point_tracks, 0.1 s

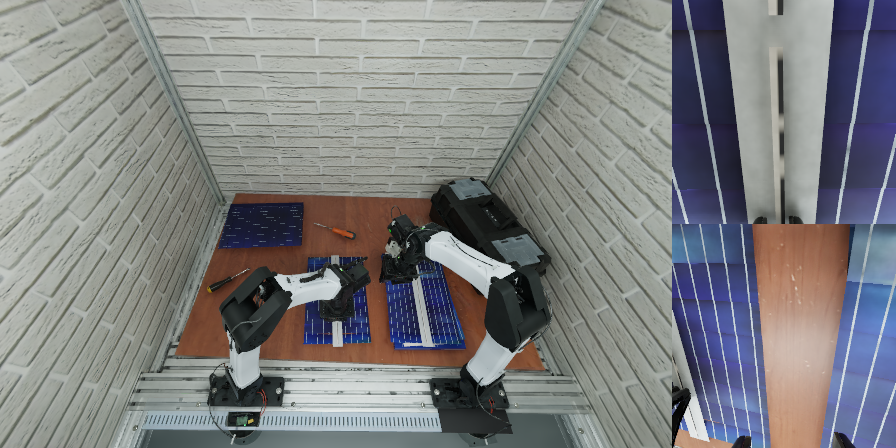R 165 178 853, -31 63 72, 95 19 24, 39. L 2 301 867, -1 65 76, 100 -2 3, 12. Camera 878, 0 -64 -77
0: (406.7, 260.1, 0.767)
1: (379.4, 278.9, 0.845)
2: (396.4, 281.5, 0.860)
10: (337.3, 301.5, 0.776)
11: (341.6, 317.5, 0.867)
12: (331.7, 317.7, 0.866)

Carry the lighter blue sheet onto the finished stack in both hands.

0: (406.7, 260.2, 0.766)
1: (379.3, 278.9, 0.845)
2: (396.6, 281.5, 0.860)
10: (333.0, 295.5, 0.760)
11: (338.8, 312.1, 0.852)
12: (329.1, 312.5, 0.852)
